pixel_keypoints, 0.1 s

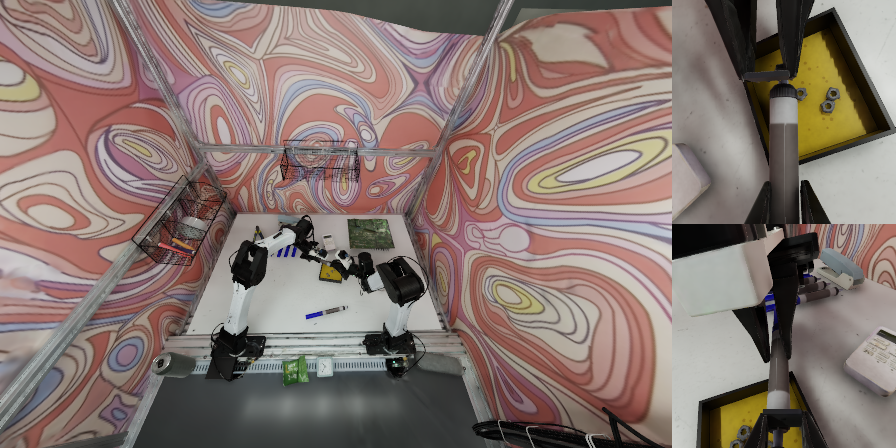R -9 198 949, -84 -15 51, 48 -65 59, 24. L -86 182 983, 55 64 54, -46 77 -44, 18. Camera 921, 3 -66 -75

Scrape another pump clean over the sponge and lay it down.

R521572501498564509500559494 L469533500483555504484550496
